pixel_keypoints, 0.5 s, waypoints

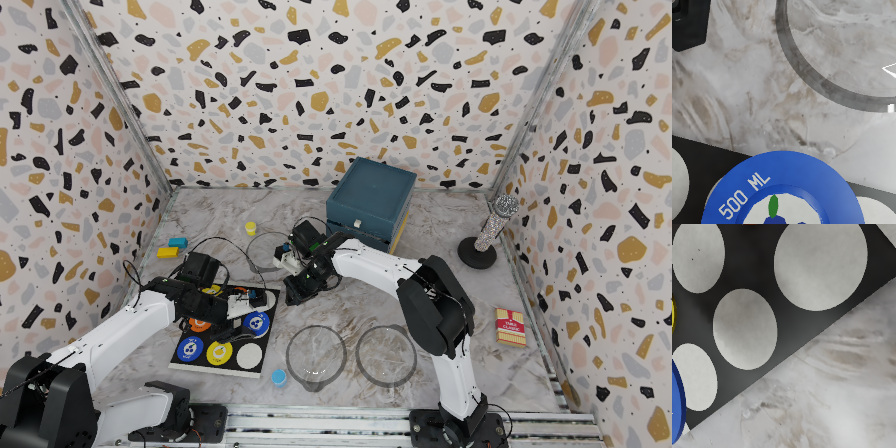R -115 192 853, -55 63 55, 60 -16 78, 0. L -203 235 816, 57 44 70, 16 77 -62, 61. Camera 866, 0 -64 -77

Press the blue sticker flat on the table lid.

R533621460498667438502665439 L435620521457689487473648480
